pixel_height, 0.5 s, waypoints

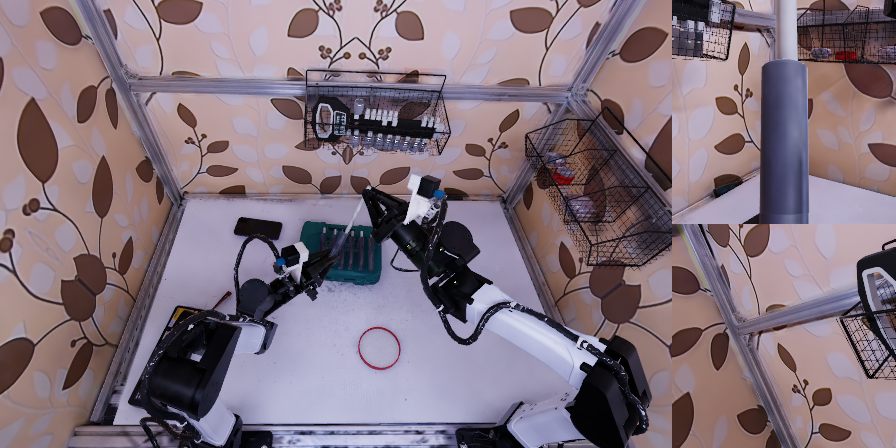R 81 497 481, -64 -25 73, 62 41 68, 8. L 5 655 441, 81 -25 53, 54 -1 -84, 13. Camera 909, 2 77 63, 100 -3 0

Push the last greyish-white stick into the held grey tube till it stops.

R363208382499500499492 L330256254500500500488
